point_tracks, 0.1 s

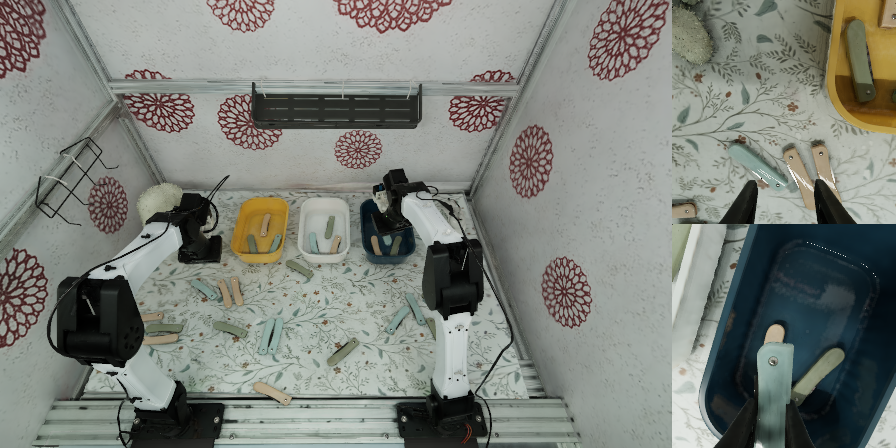R 147 18 982, -12 37 92, 95 -23 21, 22. L -355 94 907, -7 37 93, 100 -3 9, 39. Camera 879, 1 -64 -77
0: (395.7, 214.6, 0.871)
1: (377.9, 231.6, 0.978)
2: (390.5, 228.4, 0.987)
10: (195.6, 243.9, 0.796)
11: (220.6, 257.0, 0.909)
12: (199.0, 257.7, 0.904)

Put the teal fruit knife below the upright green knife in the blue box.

0: (398.7, 207.9, 0.878)
1: (386.0, 223.6, 0.989)
2: (392.3, 222.9, 0.991)
10: (189.7, 246.6, 0.791)
11: (217.7, 258.5, 0.905)
12: (195.8, 258.7, 0.903)
